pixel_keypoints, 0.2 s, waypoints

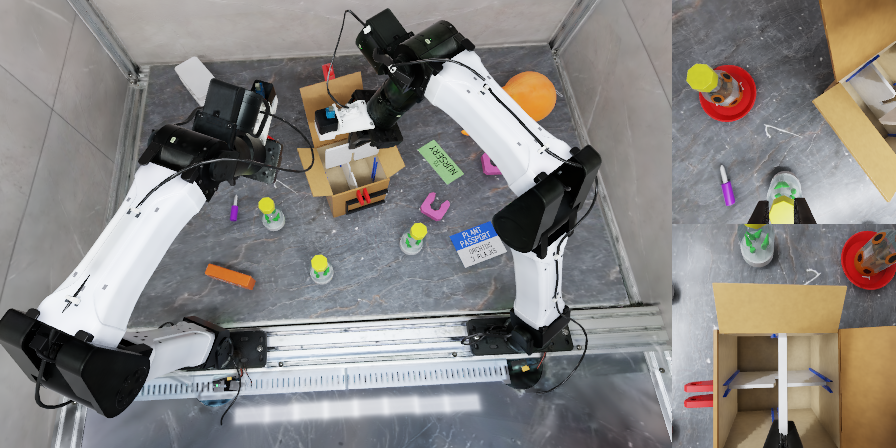R 34 -151 691, -44 35 82, -31 -92 23, 4. L -129 -122 665, 14 -18 97, 96 27 -8, 12. Camera 804, -2 -34 -94

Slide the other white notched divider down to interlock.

R551325514518391512515379511 L403399500436402500422397500
